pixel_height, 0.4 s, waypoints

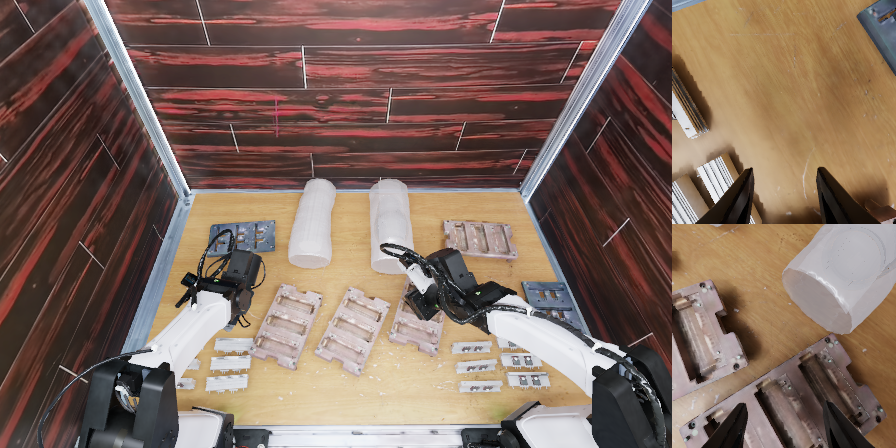R 187 779 416, -31 80 51, 78 -10 62, 52. L -270 798 390, -38 85 35, 45 -16 88, 42. Camera 890, 0 78 63, 100 1 0

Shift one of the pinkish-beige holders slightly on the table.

R370309101463458473499 L231334074478453463499
